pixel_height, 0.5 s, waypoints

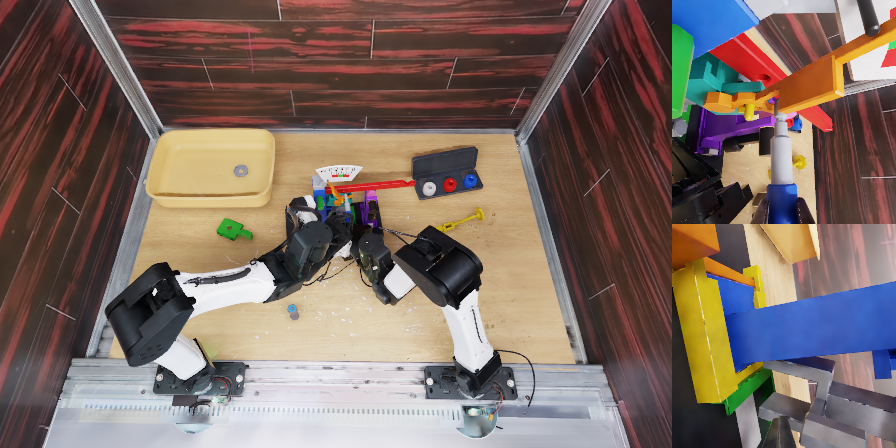R 7 928 525, -45 22 87, 14 -94 31, 0. L 18 802 462, 51 33 80, 49 -87 5, 15. Camera 981, -1 87 49, 100 1 0

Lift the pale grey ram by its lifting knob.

R342222054500500500500 L351218171499501499485
